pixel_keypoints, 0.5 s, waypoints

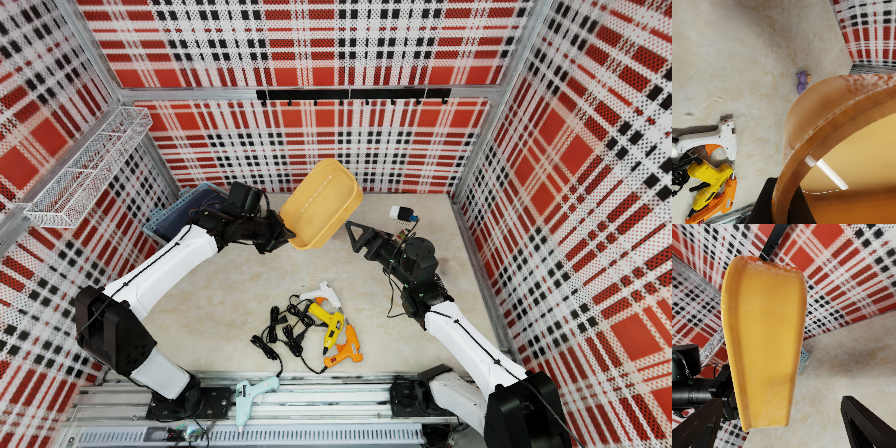R 58 12 733, -63 -59 50, 53 15 84, 86. L -126 33 804, 59 16 79, 59 -76 -29, 5. Camera 881, 0 -64 -77

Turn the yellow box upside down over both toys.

R551567489507510464526516483 L420509500456515501453521499
